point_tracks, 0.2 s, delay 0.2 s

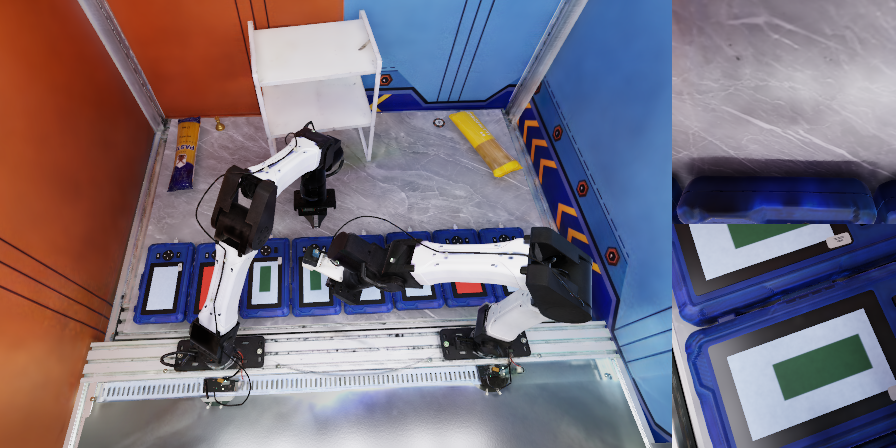R -12 136 862, -54 27 80, 29 -83 48, 0. L -52 -2 986, 0 71 70, 100 -5 4, 10. Camera 912, 0 -50 -87
0: (361.6, 274.3, 0.766)
1: (329.5, 287.0, 0.857)
2: (332.1, 279.1, 0.867)
10: (314.0, 187.6, 0.902)
11: (321.7, 223.0, 0.987)
12: (310.4, 223.5, 0.985)

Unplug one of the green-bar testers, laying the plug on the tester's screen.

0: (361.6, 274.2, 0.766)
1: (329.4, 286.9, 0.857)
2: (332.0, 279.1, 0.867)
10: (313.6, 187.1, 0.900)
11: (320.0, 222.5, 0.985)
12: (312.4, 222.9, 0.984)
